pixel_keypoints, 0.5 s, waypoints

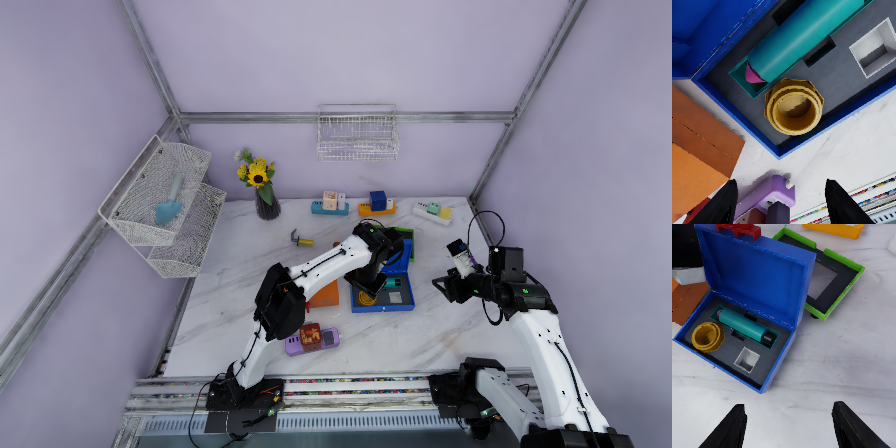R 301 150 764, -42 1 91, 85 -36 39, 60. L 81 193 818, -1 62 78, 79 48 -37, 59. Camera 874, 0 -64 -77

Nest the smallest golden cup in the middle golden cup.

R646593500596590498618570502 L497519481512564484489539492
